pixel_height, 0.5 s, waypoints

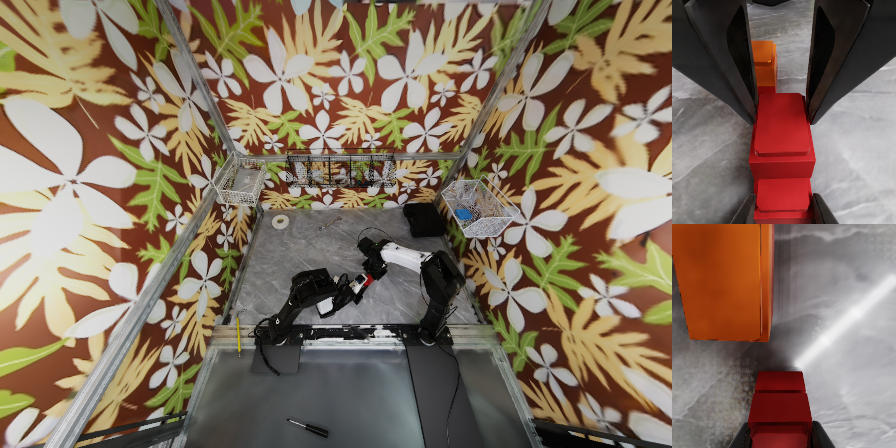R 161 873 390, 0 100 0, 65 0 -76, 31. L 120 902 356, 73 34 59, 62 0 -78, 31. Camera 922, -1 77 64, 100 2 0

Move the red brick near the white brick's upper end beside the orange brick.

R372277045499503499469 L364285020500500500469
